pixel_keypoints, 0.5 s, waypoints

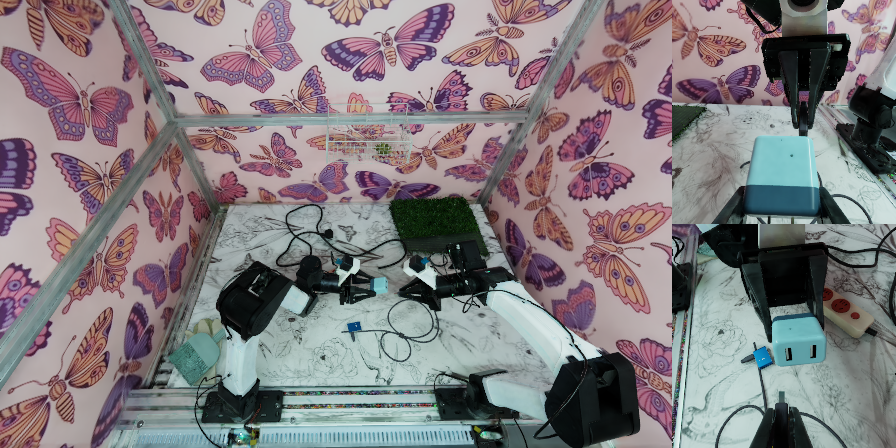R 187 187 760, -82 26 50, 24 -64 73, 8. L 103 179 797, 99 7 -10, -12 69 -71, 40. Camera 871, 0 -66 -75

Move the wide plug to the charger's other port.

R611581502566593497565585489 L496588490537600506537591470
